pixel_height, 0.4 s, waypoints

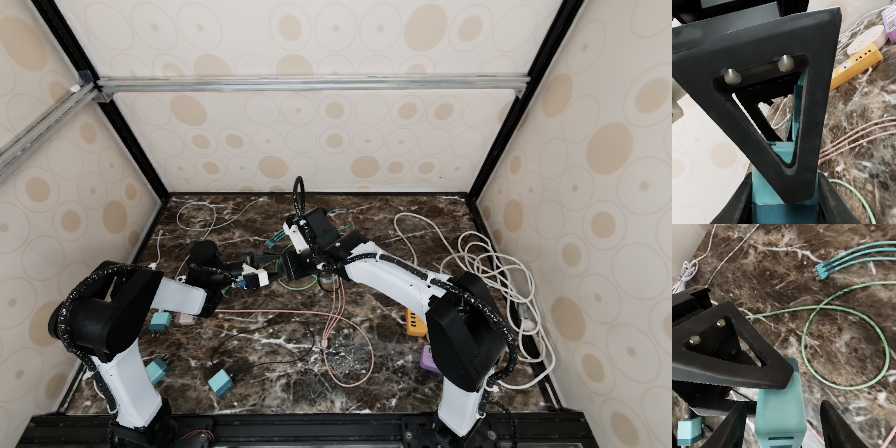R -111 645 403, -58 75 31, 76 36 55, 53. L -132 654 411, 97 6 24, 12 73 -67, 40. Camera 798, 0 77 64, 100 0 0

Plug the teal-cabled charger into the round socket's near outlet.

R291264160501500501499 L283265144500500500460
